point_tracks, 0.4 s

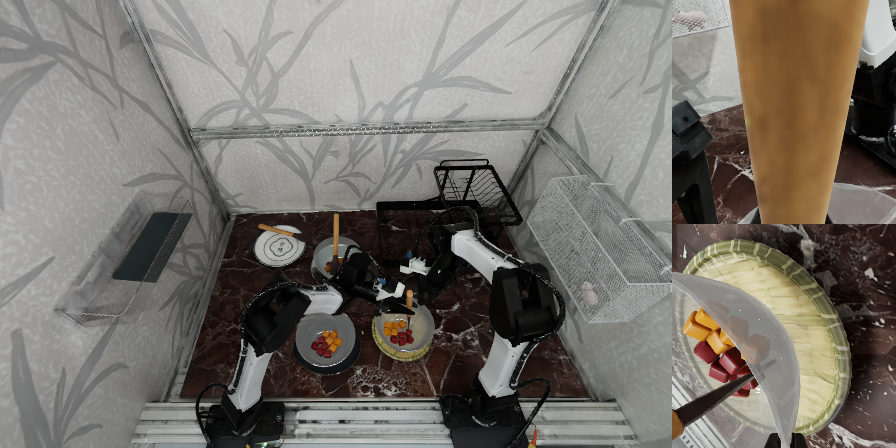R 255 227 865, -33 82 47, 68 -14 72, 5. L 204 229 792, 91 34 -25, -42 77 -48, 17. Camera 904, -4 -66 -75
0: (442.4, 270.6, 0.808)
1: (420.1, 302.1, 0.856)
2: (424.0, 299.3, 0.874)
10: (369.7, 290.9, 0.822)
11: (409.1, 314.7, 0.783)
12: (413.1, 302.4, 0.801)

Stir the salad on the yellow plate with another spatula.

0: (442.3, 270.8, 0.809)
1: (420.5, 302.0, 0.859)
2: (424.0, 299.5, 0.875)
10: (353.7, 295.0, 0.818)
11: (394.5, 313.9, 0.787)
12: (396.1, 307.7, 0.801)
